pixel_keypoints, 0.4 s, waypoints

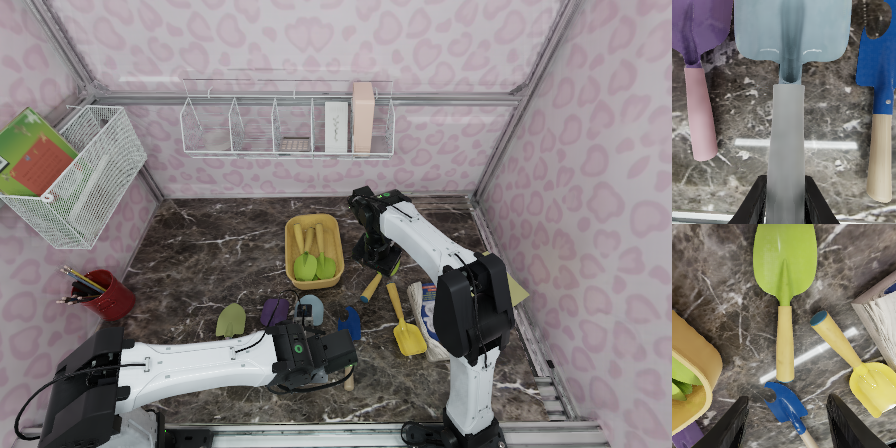R 101 115 787, 5 59 81, 85 40 -35, 57. L -69 309 678, -3 39 92, 100 1 3, 24. Camera 803, 0 -64 -77

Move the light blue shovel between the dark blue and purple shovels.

R537544524524568520546586526 L465710510474708507464708508
